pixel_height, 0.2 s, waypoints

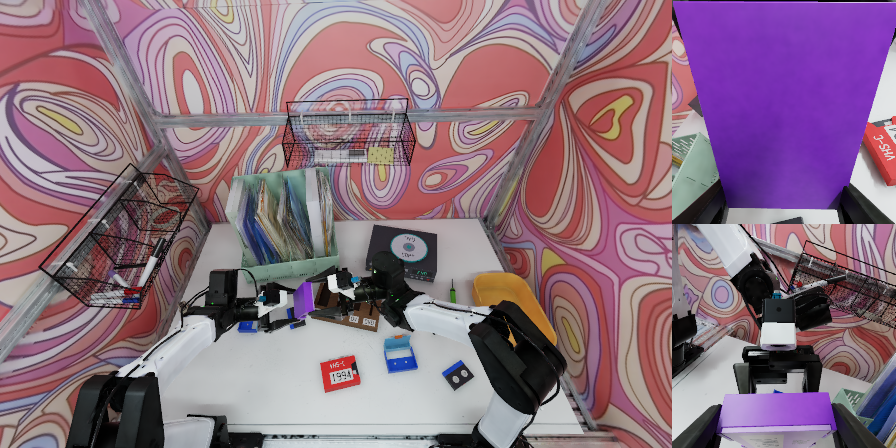R -74 603 355, -99 2 -12, -12 -30 95, 70. L -133 677 371, 91 33 24, 13 31 -94, 70. Camera 843, -2 71 70, 100 3 0

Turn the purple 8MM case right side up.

R313297240500500500459 L294306166500500500466
